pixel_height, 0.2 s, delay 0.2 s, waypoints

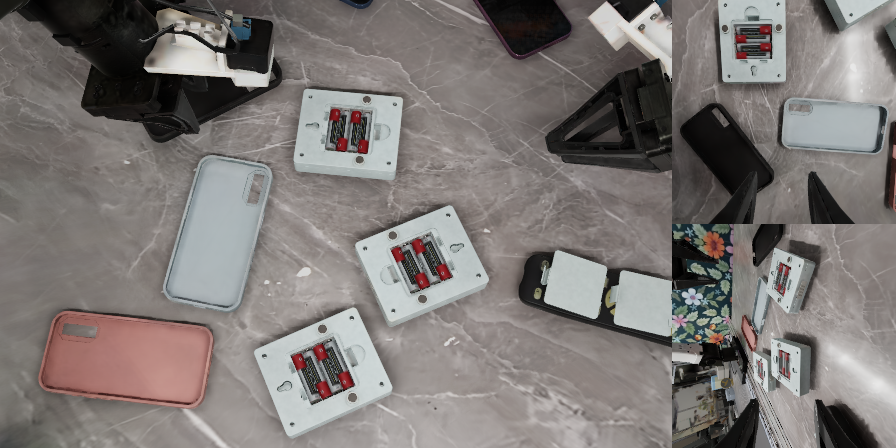R 177 612 299, -86 52 -5, 50 85 18, 39. L -144 601 338, 34 94 -3, -13 1 -99, 40. Camera 723, -3 94 35, 100 3 0

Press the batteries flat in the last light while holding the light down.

R570145111500500500501 L191106118498501500501
